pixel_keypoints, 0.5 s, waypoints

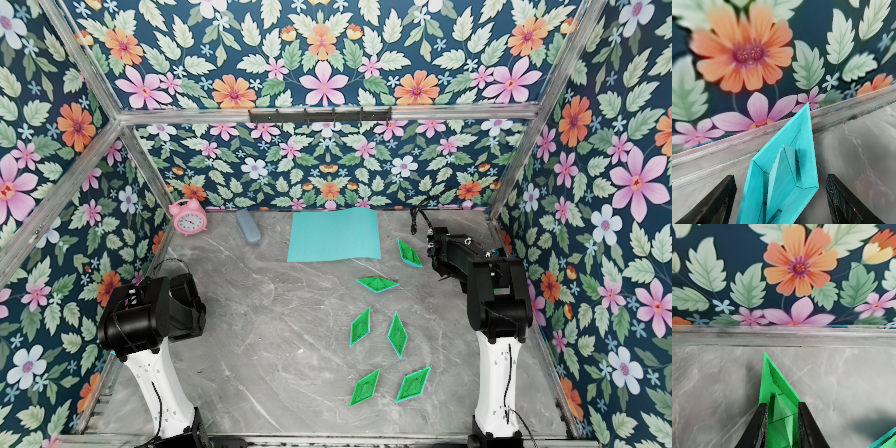R 434 162 959, 85 34 39, 0 75 -66, 21. L -525 221 987, -84 -6 54, 42 -70 58, 66. Camera 910, -3 -65 -76

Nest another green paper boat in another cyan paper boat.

R620573515648584512651599519 L346624499331597497312630502
